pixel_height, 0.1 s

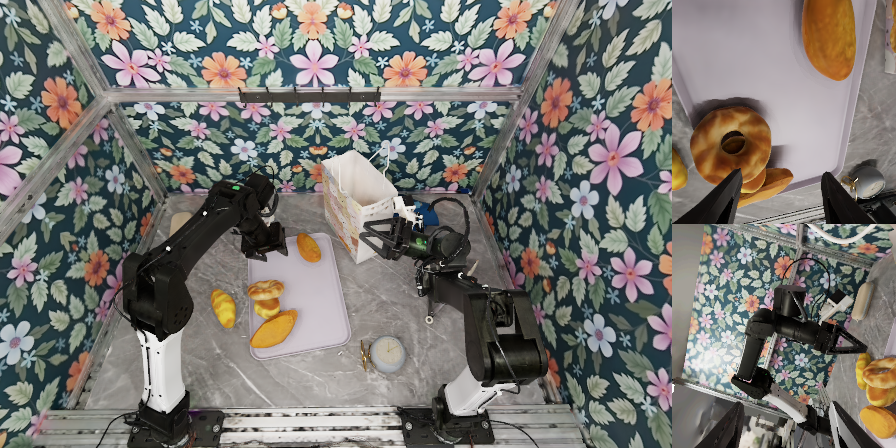R 72 596 467, -96 -14 23, -7 96 28, 61. L -163 741 503, 27 96 3, 96 -27 10, 58. Camera 893, 0 77 63, 100 0 0

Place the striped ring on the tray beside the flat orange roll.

R368232296500500500499 L272267126488506512501
